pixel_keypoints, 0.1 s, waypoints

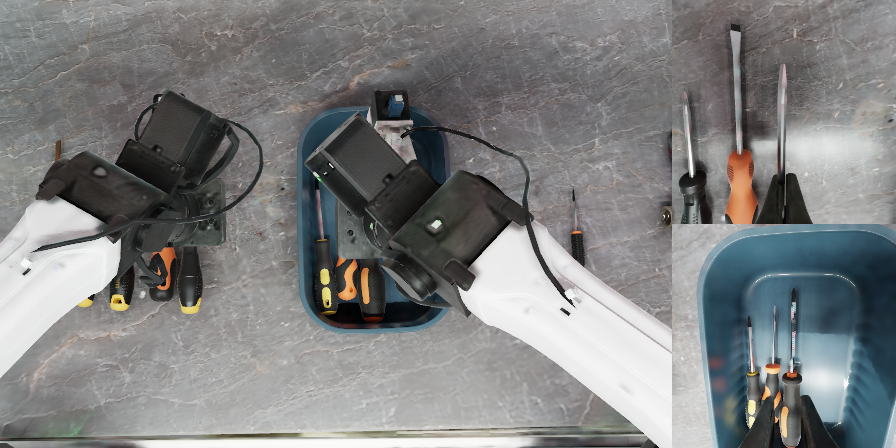R 39 -10 692, -15 -9 99, 99 -3 14, 20. L -159 -11 741, 0 0 100, 100 -2 0, 4. Camera 777, 0 -16 -99

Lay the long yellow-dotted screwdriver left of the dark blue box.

R566503507522492507556490505 L342465525376473521358472521
